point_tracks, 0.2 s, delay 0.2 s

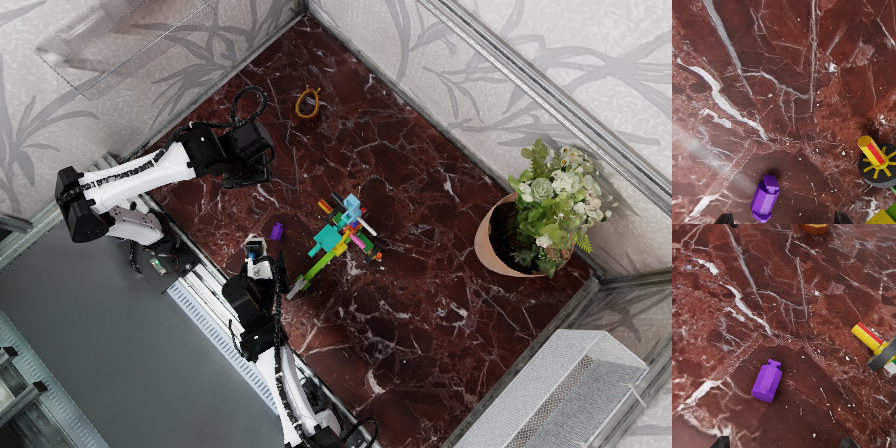R -152 73 1023, 5 -69 73, 99 -5 -11, 50. L -181 -114 1055, 25 10 96, 96 -14 -24, 45. Camera 1166, 0 -21 -98
0: (261.3, 297.1, 0.936)
1: (255.7, 256.0, 1.027)
2: (285.0, 254.8, 1.019)
10: (236.8, 165.0, 0.940)
11: (272.9, 174.1, 1.048)
12: (247.7, 178.7, 1.063)

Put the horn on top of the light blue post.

0: (253.9, 293.6, 0.985)
1: (253.5, 251.2, 1.071)
2: (281.7, 255.1, 1.066)
10: (236.0, 163.7, 0.936)
11: (273.3, 172.1, 1.043)
12: (248.0, 177.0, 1.060)
